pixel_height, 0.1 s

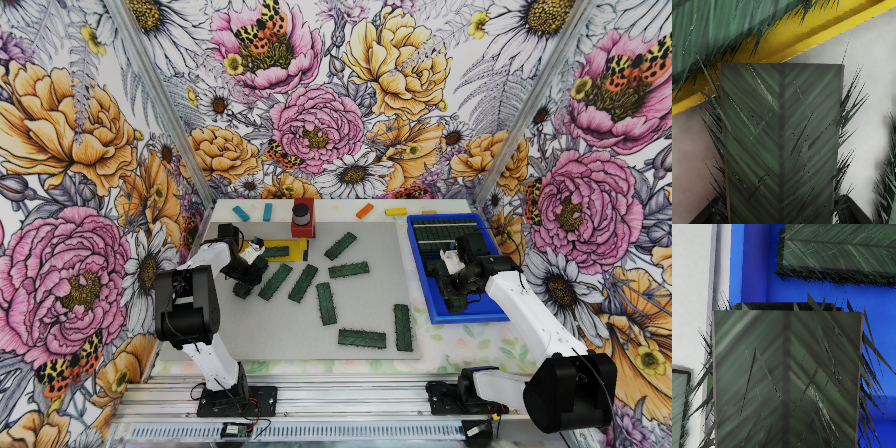R 332 755 398, -3 95 31, 99 0 12, 38. L -283 846 485, 13 97 21, 91 -3 -42, 64. Camera 885, 0 76 65, 100 0 0

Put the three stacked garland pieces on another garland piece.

R467277146508495500488 L251277041514500497501
